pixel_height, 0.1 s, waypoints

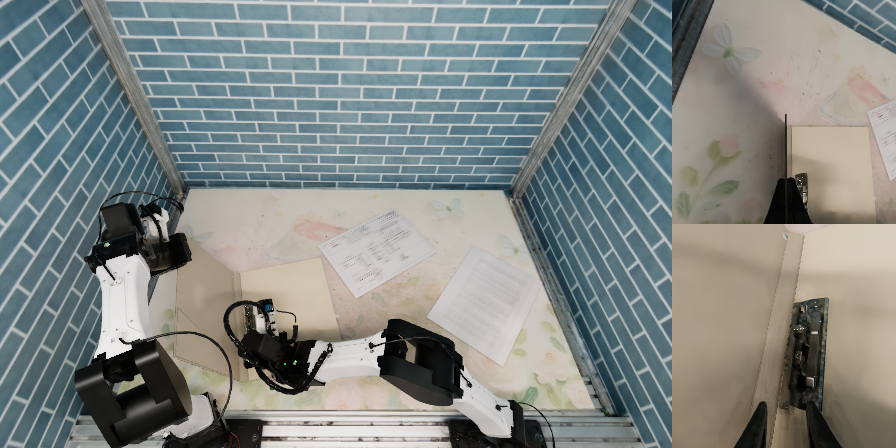R -194 865 344, -55 59 59, 83 40 38, 26. L -338 692 473, 15 78 61, 91 -34 22, 3. Camera 896, 1 78 63, 100 -1 0

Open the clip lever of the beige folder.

R251339017499498498500 L186253205500500501497
